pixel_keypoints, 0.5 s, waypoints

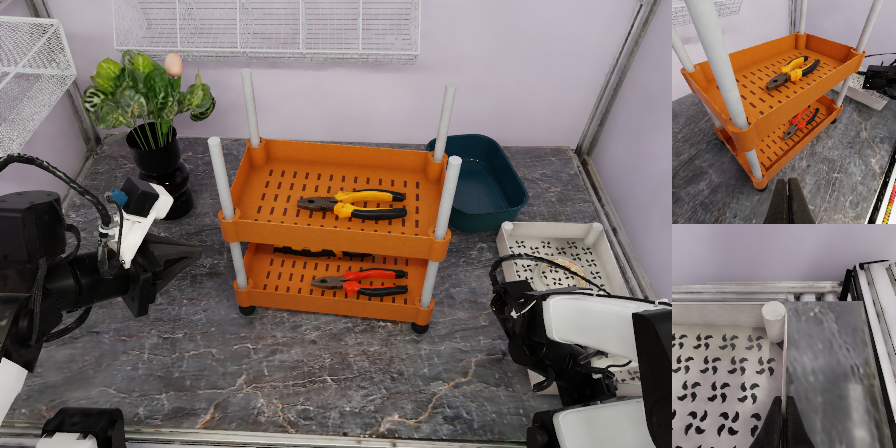R 406 240 787, 79 41 46, -1 75 -66, 2. L -183 37 660, 72 -19 66, 63 56 -53, 0. Camera 768, 1 -69 -72

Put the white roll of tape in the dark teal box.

R725712495768718510783781468 L256581499358552500351538500
